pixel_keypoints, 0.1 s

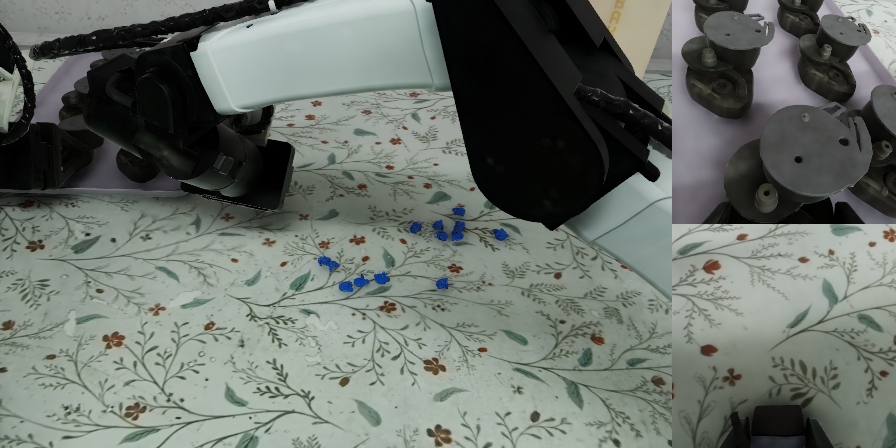R -78 -46 637, 21 9 97, 95 20 -23, 29. L -316 -80 659, 31 -14 94, 95 6 -31, 54. Camera 413, 3 -76 -65

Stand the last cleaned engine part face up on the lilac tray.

R382402491417423488434429499 L131380505219366519193364494
